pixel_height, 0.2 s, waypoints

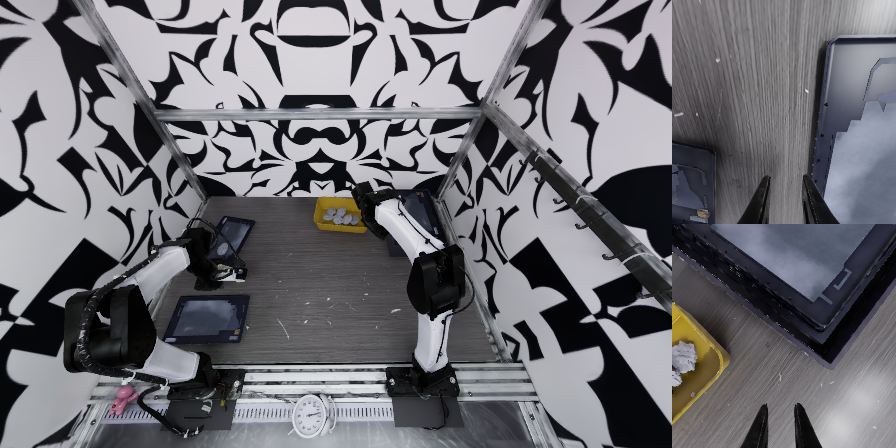R 169 649 487, 36 87 34, 63 4 -78, 20. L -394 746 328, 1 100 7, 2 7 -100, 25. Camera 801, 0 78 62, 100 -1 0

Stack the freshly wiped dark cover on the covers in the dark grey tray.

R382230152500500500501 L219291051490499502499
